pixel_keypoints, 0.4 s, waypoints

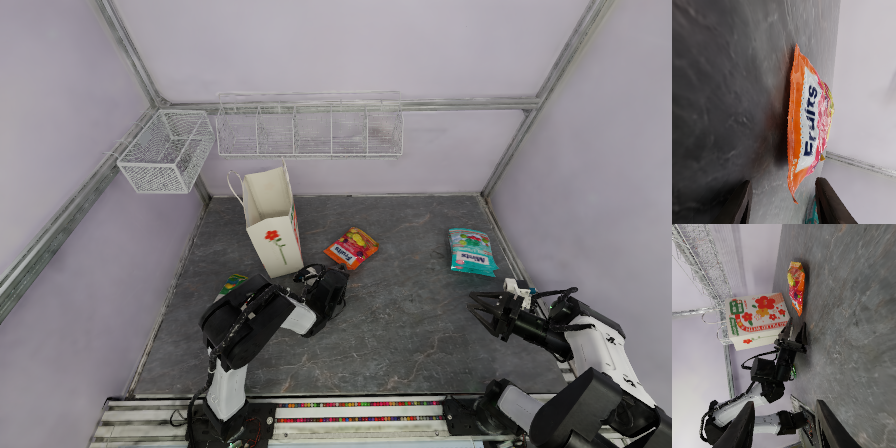R 336 190 649, -75 -30 60, 18 78 61, 45. L 17 157 860, 28 -36 89, 16 -89 -42, 45. Camera 792, 0 -64 -77

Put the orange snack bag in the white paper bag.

R695655500639602496635629503 L500586539513542532509570536
